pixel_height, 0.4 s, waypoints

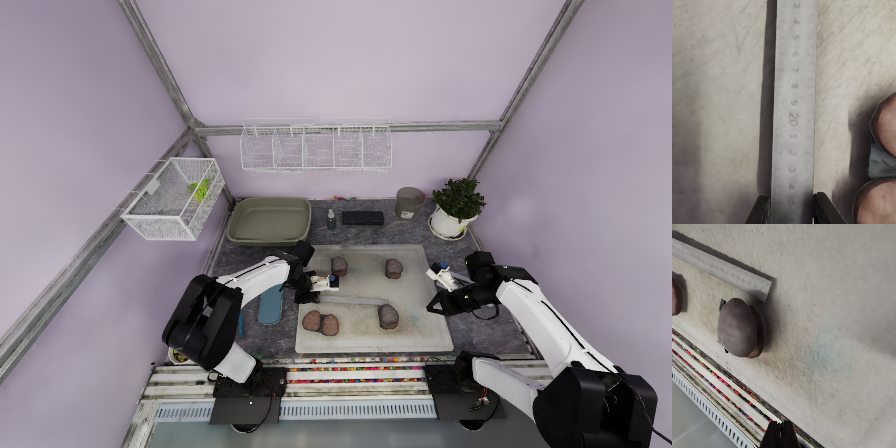R 286 679 225, -55 84 3, 81 52 27, 0. L -71 753 289, 39 92 -6, 1 -7 -100, 24. Camera 795, 0 77 63, 100 1 0

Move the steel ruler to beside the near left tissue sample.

R431308116500500500500 L318293047505500496485
